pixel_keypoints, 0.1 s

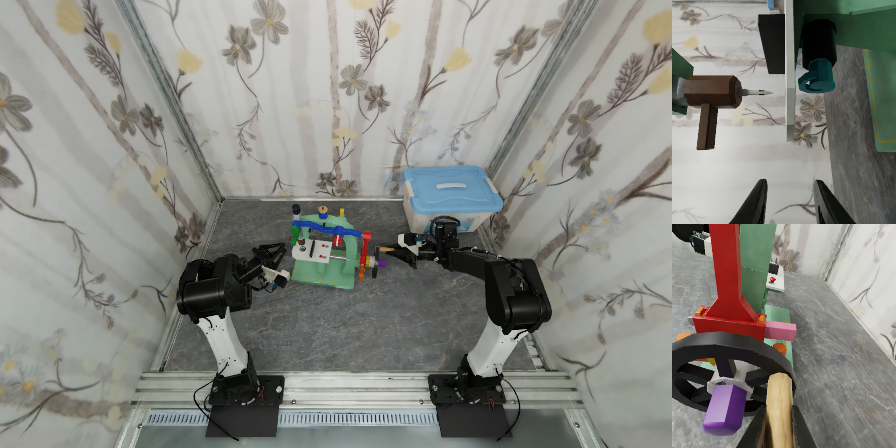R 181 87 913, -94 0 34, 15 -90 41, 16. L -183 84 925, 74 -51 43, -1 64 77, 32. Camera 897, 0 -63 -78

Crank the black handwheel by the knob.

R590544538552547538553537530 L415568500
